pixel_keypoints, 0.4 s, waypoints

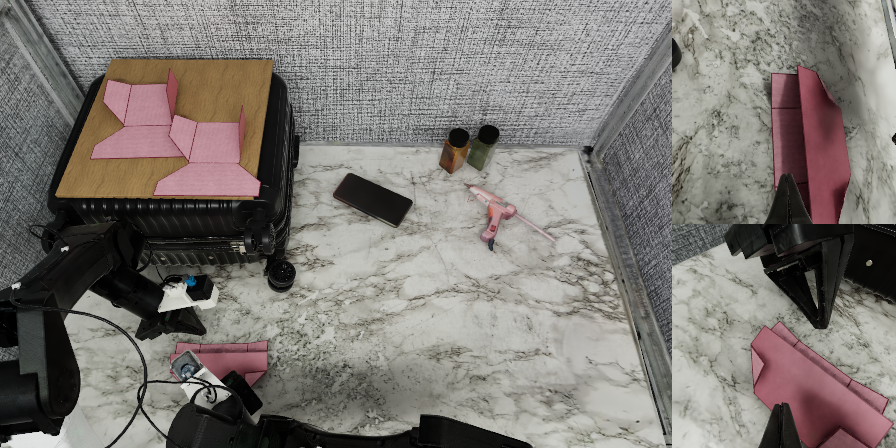R -205 259 761, -51 -20 83, 75 -57 32, 0. L -239 182 824, 64 57 52, -5 70 -71, 0. Camera 862, -1 -53 -85

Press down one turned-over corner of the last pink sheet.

R395806505367752506378739506 L306609498364667495367652495
